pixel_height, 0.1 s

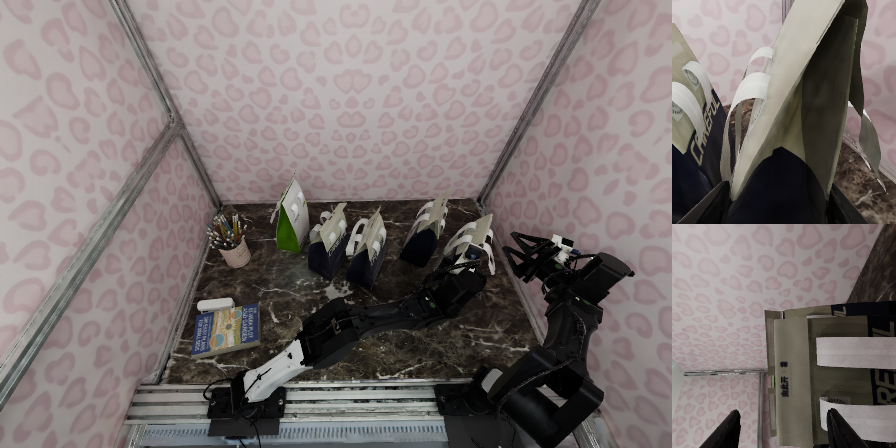R 448 600 424, -48 9 87, 7 100 -6, 52. L 353 688 428, 51 20 84, 85 3 -53, 59. Camera 893, -1 77 64, 100 1 0

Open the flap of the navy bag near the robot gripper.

R511243293500500500501 L464258217501500499489
